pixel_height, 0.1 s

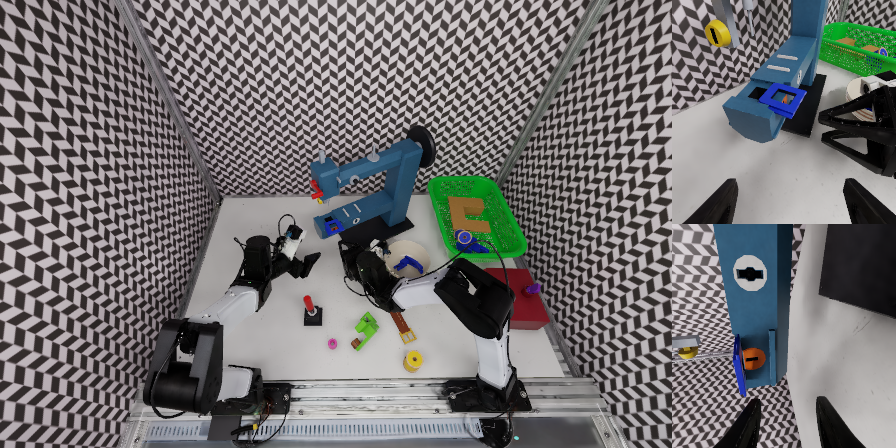R 9 765 515, -47 26 84, 17 96 -21, 44. L -97 715 484, 63 35 70, 74 1 -67, 74. Camera 884, -1 78 63, 100 2 0

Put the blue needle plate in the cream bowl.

R343241153518503515501 L308248169500500500501
